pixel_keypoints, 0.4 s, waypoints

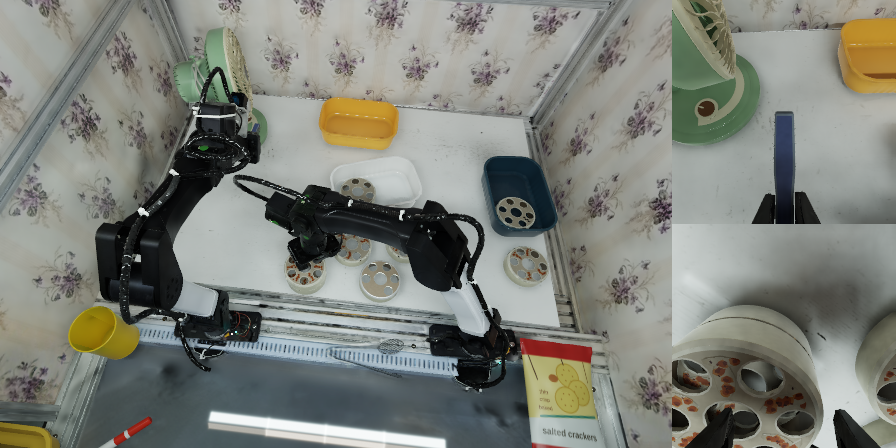R -52 86 898, -2 48 88, 87 -43 26, 56. L -212 -205 900, 14 -36 92, 98 16 -9, 10. Camera 894, 0 -49 -87

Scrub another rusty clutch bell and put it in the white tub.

R479523507465568505496544506 L395389500419378500411376499
